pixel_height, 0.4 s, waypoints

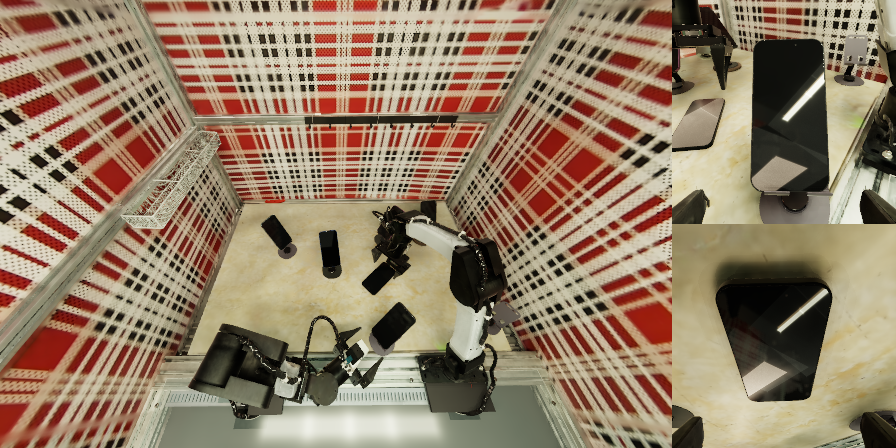R 191 722 371, -19 96 -19, 67 -1 -74, 93. L 91 689 104, 80 15 58, 58 0 -81, 93. Camera 799, 0 77 63, 100 0 0

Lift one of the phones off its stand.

R385267077501500500501 L378340088498503497501
